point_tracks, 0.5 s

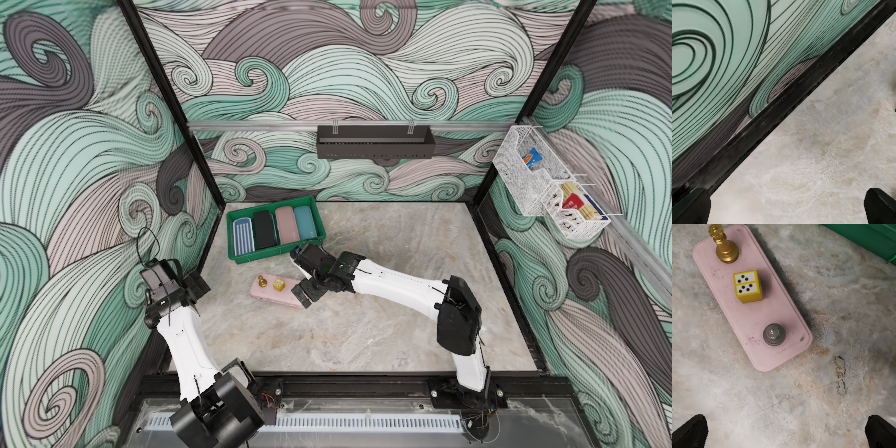R -73 182 818, -37 30 88, 69 -56 47, 93. L -440 199 764, -47 13 87, 71 -54 46, 93. Camera 895, -1 -65 -76
0: (325.1, 279.6, 0.712)
1: (297.8, 297.0, 0.791)
2: (325.2, 272.2, 0.845)
10: (178.1, 299.5, 0.659)
11: (198.5, 281.9, 0.790)
12: (159.6, 308.3, 0.738)

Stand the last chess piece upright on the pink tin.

done
